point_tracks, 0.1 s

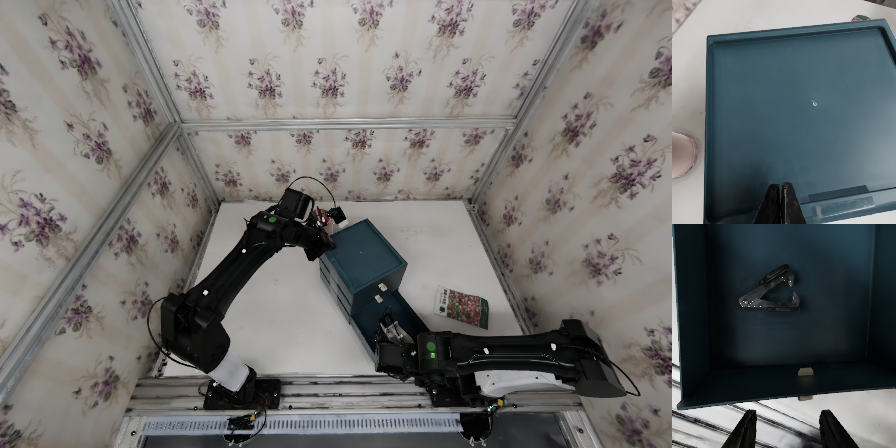R 181 350 749, -1 31 95, 84 -51 18, 38. L -11 62 785, 65 27 71, 38 69 -61, 0. Camera 889, 0 -65 -76
0: (415.3, 360.0, 0.635)
1: (394.1, 359.3, 0.744)
2: (411.1, 346.8, 0.754)
10: (301.0, 235.9, 0.699)
11: (333.6, 248.5, 0.778)
12: (330.9, 243.3, 0.791)

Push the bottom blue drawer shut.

0: (415.9, 360.1, 0.636)
1: (394.6, 359.6, 0.745)
2: (412.0, 346.8, 0.755)
10: (301.0, 235.9, 0.699)
11: (333.6, 248.4, 0.778)
12: (330.9, 243.2, 0.791)
